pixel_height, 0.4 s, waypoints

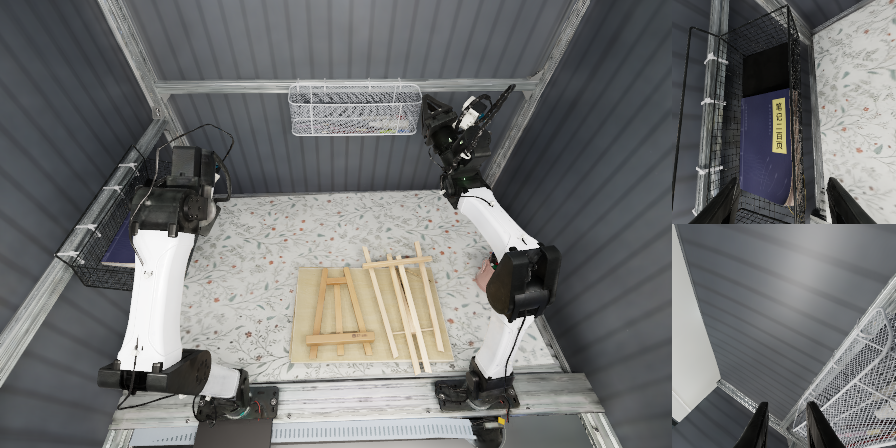R 225 374 703, -34 -39 86, 19 86 47, 26. L -334 469 425, -55 62 55, 74 67 -1, 58. Camera 876, -1 77 64, 100 1 0

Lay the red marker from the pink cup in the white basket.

R426104498498500500501 L184211408500500500499
